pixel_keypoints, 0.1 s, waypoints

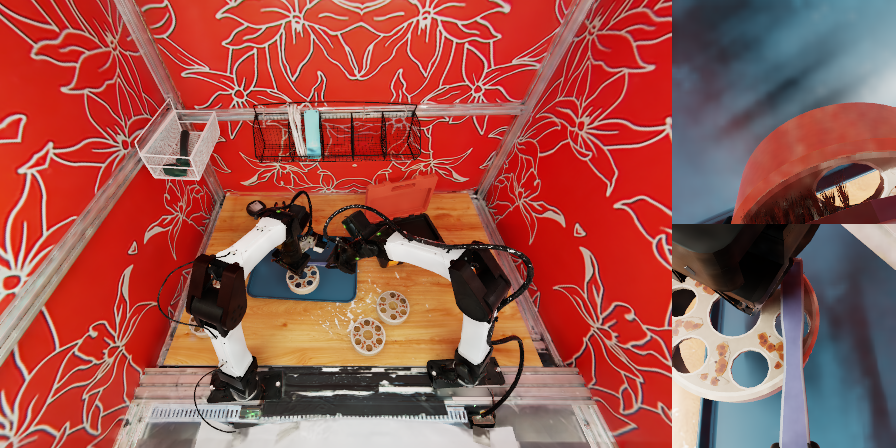R -20 127 862, -67 41 62, 10 -78 62, 12. L -132 149 874, 2 64 77, 83 42 -37, 41. Camera 865, -2 -64 -77

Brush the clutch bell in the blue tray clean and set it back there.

R525541513499565521500557512 L453538499465574505454564495
